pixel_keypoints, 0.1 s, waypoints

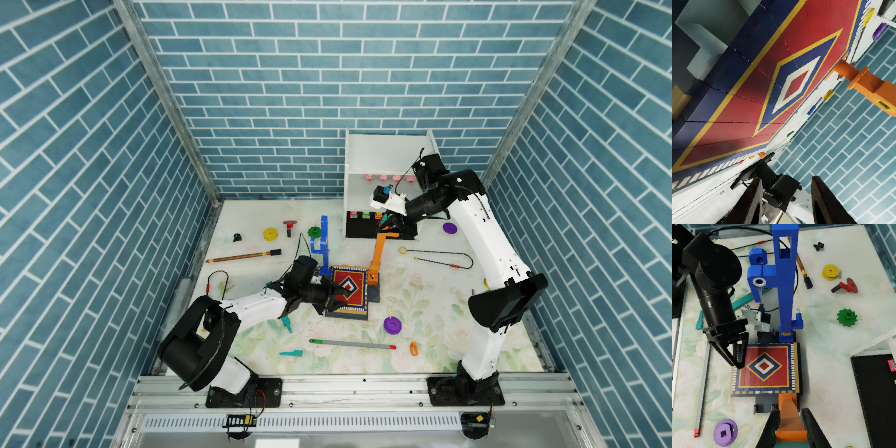R 122 8 746, -71 39 59, 9 -77 63, 16. L 30 226 850, 84 23 49, 34 -93 -14, 36. Camera 892, 0 -63 -78

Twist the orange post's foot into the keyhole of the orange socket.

R584478509545510514545502501 L476603500514595499506623500
